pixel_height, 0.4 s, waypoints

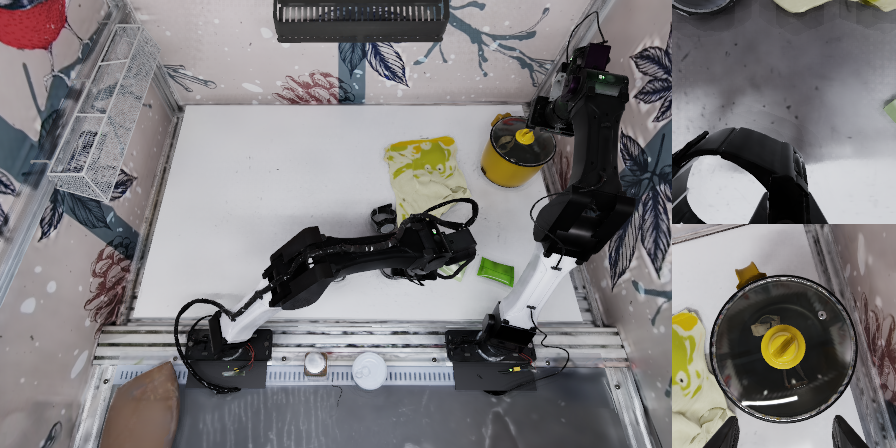R 482 697 620, 13 88 46, 96 0 -27, 55. L 165 873 326, -2 97 24, 99 5 -11, 18. Camera 931, -1 89 46, 100 1 0

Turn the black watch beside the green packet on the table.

R542125235501499500501 L409265077500499496493
